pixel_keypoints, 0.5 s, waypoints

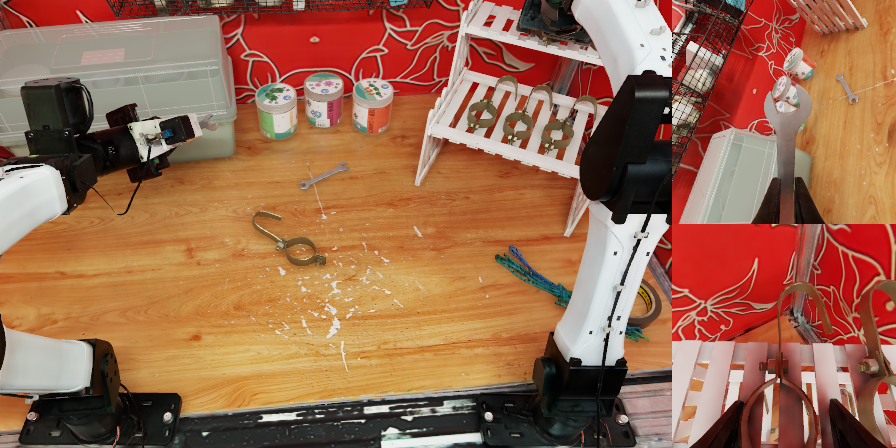R 353 -317 823, 33 -11 94, 91 32 -28, 61. L -231 -138 770, 59 -35 73, 28 93 23, 10. Camera 708, 1 -65 -76

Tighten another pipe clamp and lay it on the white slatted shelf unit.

R724171496695197496743212497 L274392500349372499344353502
